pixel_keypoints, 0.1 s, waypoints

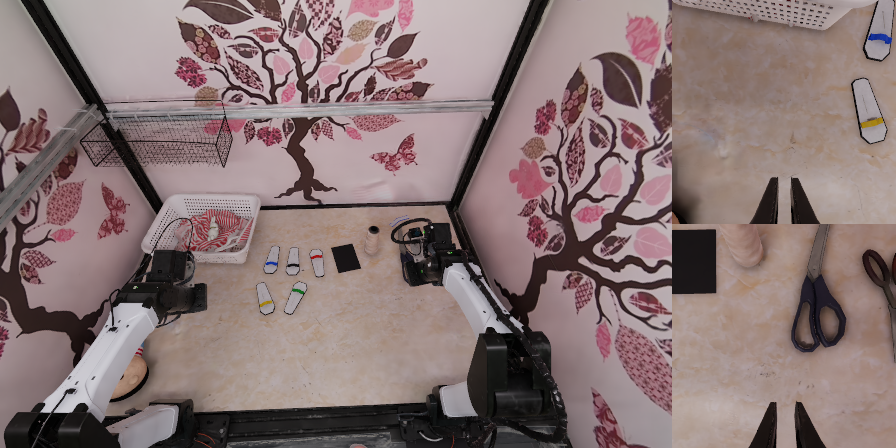R 225 140 881, -9 24 97, 98 -17 14, 15. L -364 199 816, -5 25 97, 99 -10 8, 12. Camera 894, 0 -66 -75

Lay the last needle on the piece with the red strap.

R595569499571577498585573500 L343611500371610501355613500
